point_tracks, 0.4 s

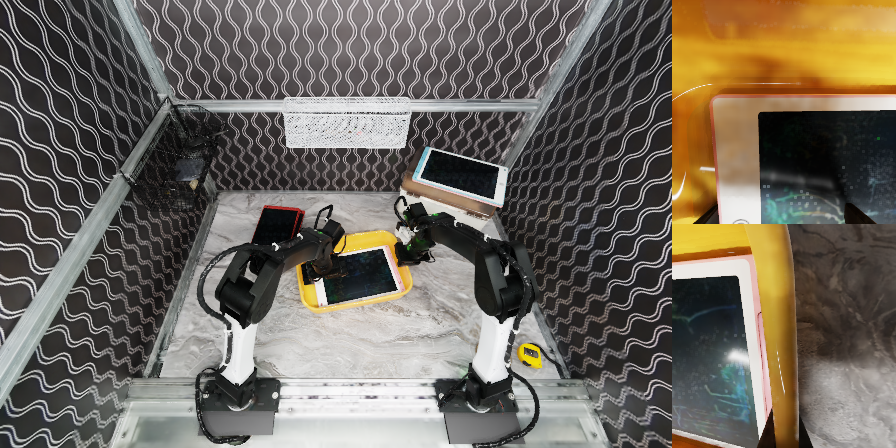R 217 132 961, -23 55 81, 96 0 27, 7. L -30 176 957, 11 54 83, 97 -25 3, 91. Camera 882, 0 -62 -78
0: (417.7, 246.2, 0.864)
1: (397.7, 263.8, 0.958)
2: (405.0, 263.5, 0.965)
10: (321.6, 261.4, 0.857)
11: (343.4, 273.0, 0.959)
12: (310.7, 281.5, 0.955)

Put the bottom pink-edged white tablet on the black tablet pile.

0: (416.0, 246.4, 0.879)
1: (397.4, 261.9, 0.977)
2: (402.8, 261.7, 0.982)
10: (321.5, 258.0, 0.827)
11: (346.9, 269.7, 0.924)
12: (313.1, 276.3, 0.934)
